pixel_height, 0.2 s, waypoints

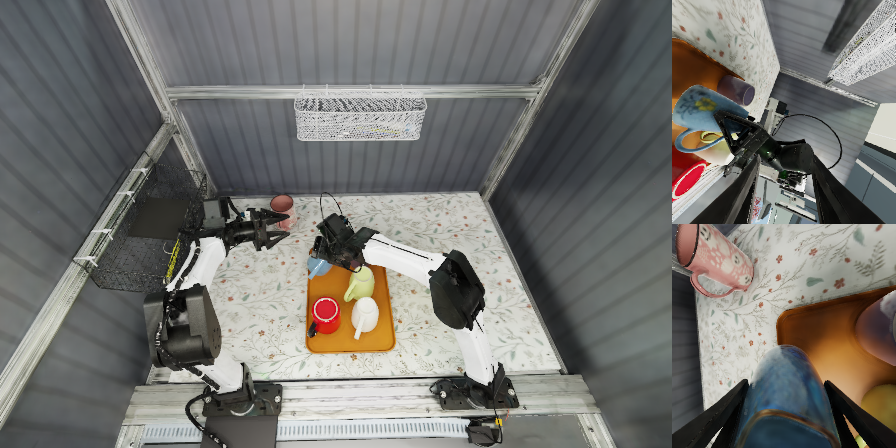R -38 785 508, -37 83 42, 89 44 -8, 75. L -151 641 514, 89 24 38, 8 -92 38, 49. Camera 901, -1 78 63, 100 1 0

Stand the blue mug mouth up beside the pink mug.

R322242161508504520458 L285226260500500500501
